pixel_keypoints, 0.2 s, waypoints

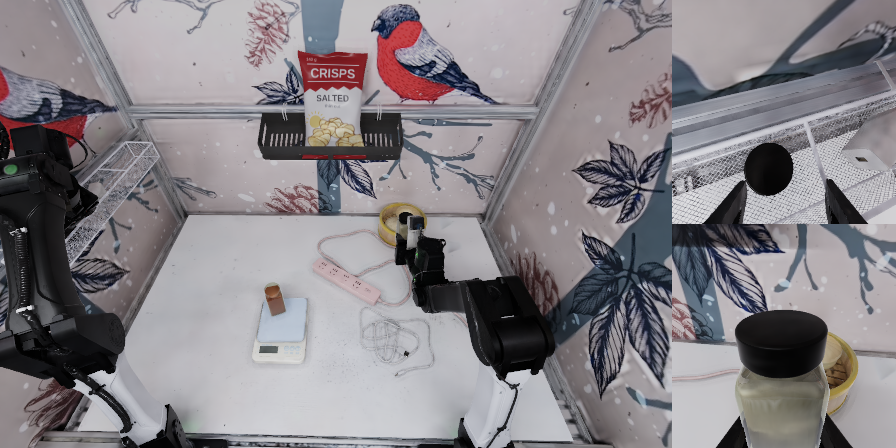R 207 37 898, -9 -55 83, 100 -8 5, 43. L -560 -10 624, -60 27 76, 35 -76 54, 53. Camera 802, -1 -70 -71

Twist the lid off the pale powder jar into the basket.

R576554463561508459567507457 L233458455244463451217500455
